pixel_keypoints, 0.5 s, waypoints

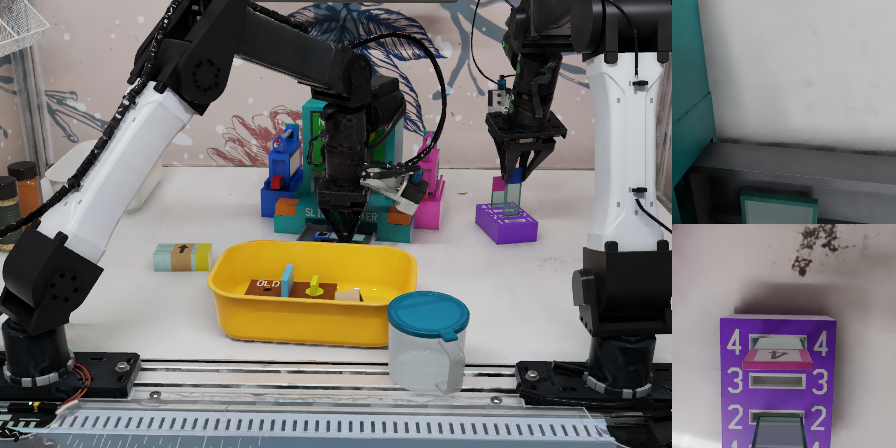R 269 -77 1169, -5 80 60, 98 -8 18, 26. L 18 7 1152, 3 86 51, -20 50 -84, 36. Camera 467, 0 -93 -37

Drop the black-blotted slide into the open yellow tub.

R693320502665428502689425501 L510400502508522504514497500
